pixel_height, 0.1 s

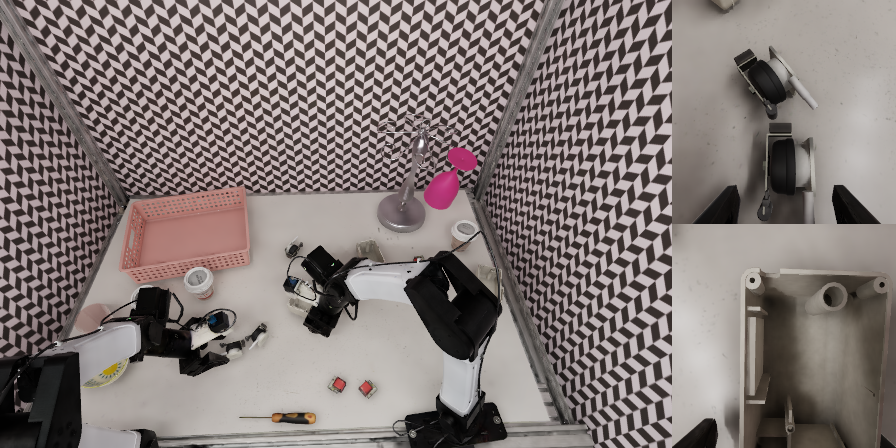R -40 851 429, -31 94 13, 37 0 93, 80. L -261 837 339, 64 74 21, 32 -1 -95, 55. Camera 874, 0 76 65, 100 0 0

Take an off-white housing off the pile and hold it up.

R319312037503500507501 L222348037500500500499
